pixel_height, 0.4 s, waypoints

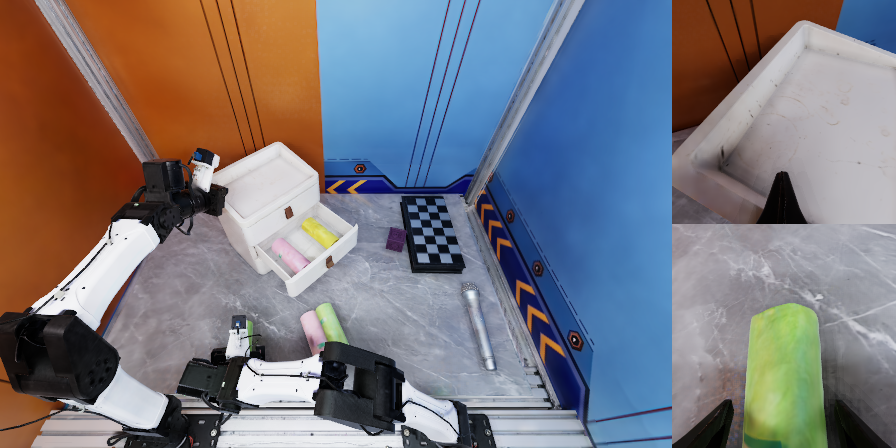R -248 767 227, -24 73 64, 97 19 14, 74. L -296 514 550, 28 49 82, 94 1 -33, 0. Camera 795, -1 76 65, 100 1 0

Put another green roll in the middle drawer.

R241351030500500500458 L225196265494499501501
